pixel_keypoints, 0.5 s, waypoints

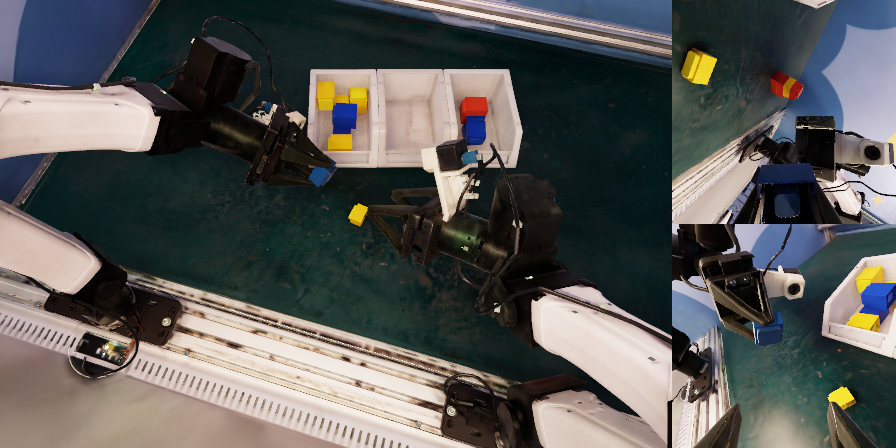R 73 -25 623, -79 -37 50, 61 -36 70, 58. L -25 -76 646, 89 38 23, 44 -65 -62, 31. Camera 699, -1 -44 -90

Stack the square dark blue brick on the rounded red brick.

R616508495522453451549419449 L408350493492388464488405437
